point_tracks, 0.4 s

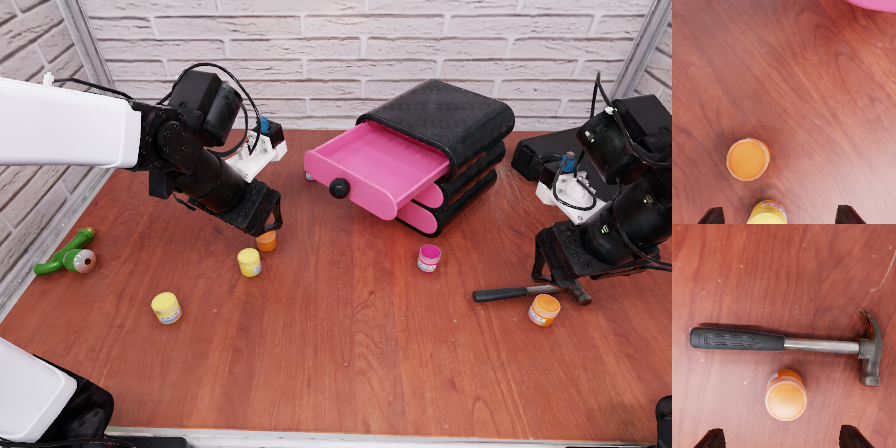R 293 60 520, -5 47 88, 98 -15 14, 56. L -114 -13 601, 31 31 90, 83 38 -42, 55. Camera 502, -1 -73 -68
0: (626.2, 227.9, 0.414)
1: (535.7, 275.4, 0.515)
2: (588.6, 265.7, 0.525)
10: (212.6, 183.2, 0.493)
11: (278.8, 224.9, 0.585)
12: (241.4, 206.3, 0.616)

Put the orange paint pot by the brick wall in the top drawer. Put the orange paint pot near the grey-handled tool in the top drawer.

0: (638.4, 238.4, 0.405)
1: (543.2, 281.1, 0.509)
2: (597.4, 272.4, 0.517)
10: (212.8, 178.1, 0.505)
11: (274.3, 224.4, 0.597)
12: (237.1, 206.0, 0.627)
